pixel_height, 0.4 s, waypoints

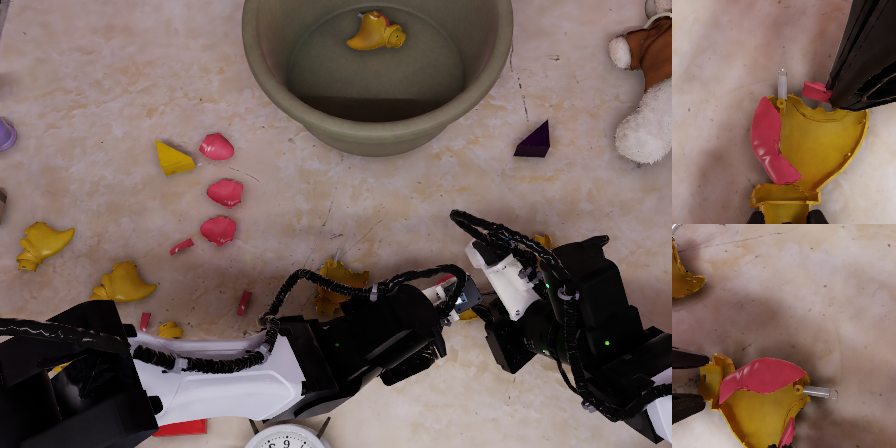R 135 808 237, -51 73 45, 77 15 63, 3. L 62 818 234, 46 73 51, 49 27 -83, 22. Camera 850, -4 92 39, 100 4 0

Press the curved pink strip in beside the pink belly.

R479305035500500500497 L417311032500500500495
